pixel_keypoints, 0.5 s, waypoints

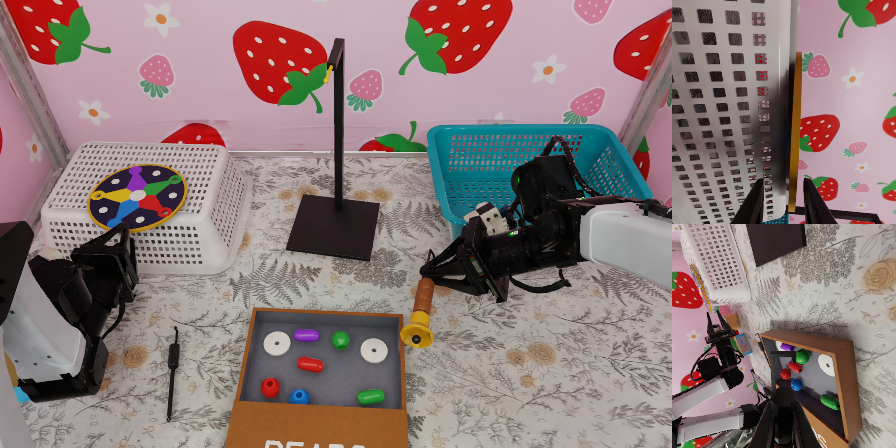R 134 67 730, -79 27 55, 53 76 38, 14. L -329 21 823, 5 -67 74, -1 -74 -67, 29. Camera 714, 0 -69 -73

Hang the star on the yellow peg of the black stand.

R681541500592565504599581497 L266590515289487513297517510
